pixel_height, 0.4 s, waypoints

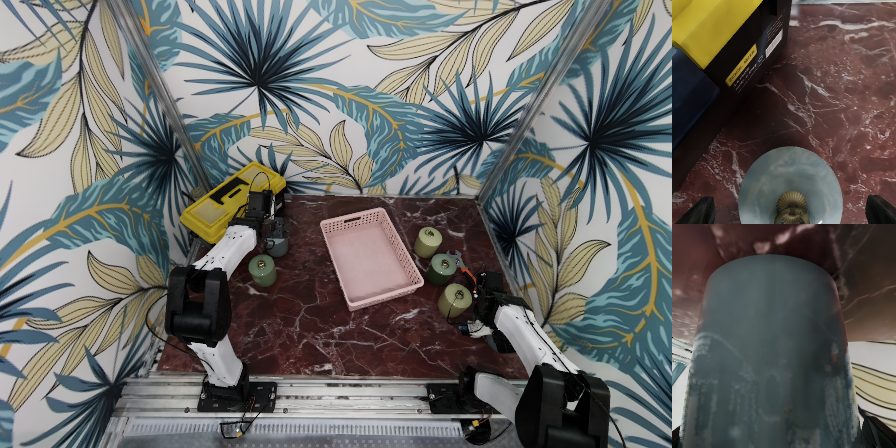R 515 800 249, 71 70 -4, 7 -2 100, 89. L -201 749 572, 1 78 63, 100 1 -2, 88. Camera 880, 1 79 62, 100 -2 0

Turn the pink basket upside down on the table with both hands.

R520318161506517504501 L272227131500500500501
